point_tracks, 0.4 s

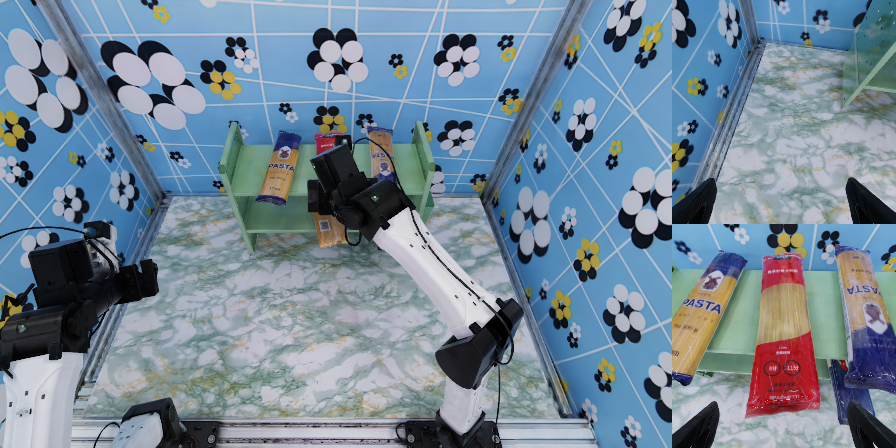R 9 -71 739, -8 -25 97, 100 -4 8, 92. L -408 96 677, -15 -16 97, 98 -15 13, 92. Camera 886, 0 -64 -77
0: (346.4, 201.1, 0.623)
1: (314.0, 191.8, 0.735)
2: (366.0, 190.2, 0.743)
10: (97.1, 295.0, 0.560)
11: (158.7, 268.0, 0.684)
12: (98.7, 277.8, 0.670)

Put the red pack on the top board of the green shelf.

done
